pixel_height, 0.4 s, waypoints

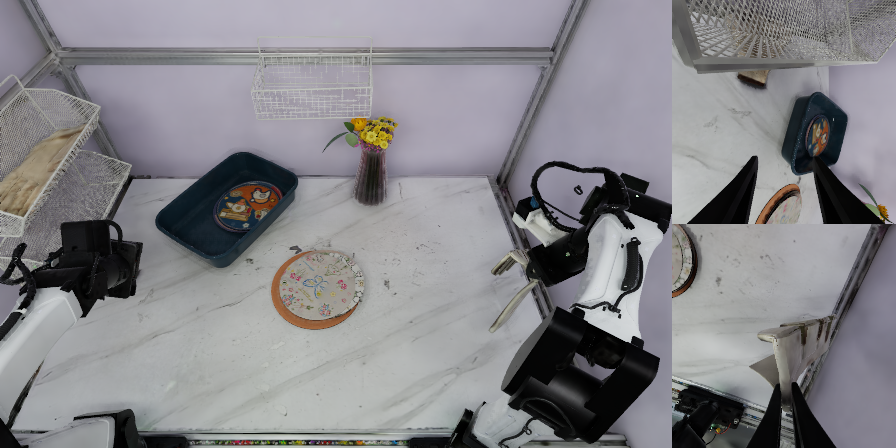R 364 607 398, -11 95 30, 91 -2 41, 9. L -425 663 456, -16 73 67, 17 -65 74, 55. Camera 824, 0 76 64, 100 0 0

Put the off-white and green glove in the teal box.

R460234271549461484491 L131263161500500500501
